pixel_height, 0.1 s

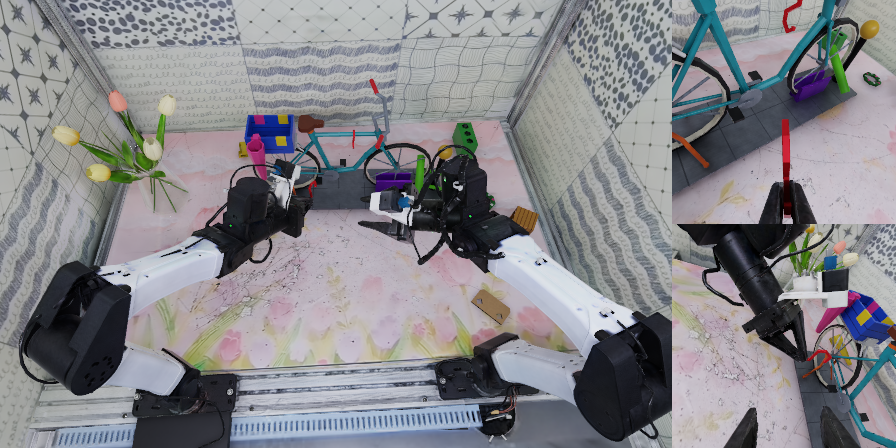R 54 609 391, -92 31 26, 13 -39 91, 37. L -70 692 468, 57 46 68, 82 -22 -53, 3. Camera 858, -1 86 51, 100 1 0

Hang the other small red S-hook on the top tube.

R383201266486526507499 L310182182523472502497
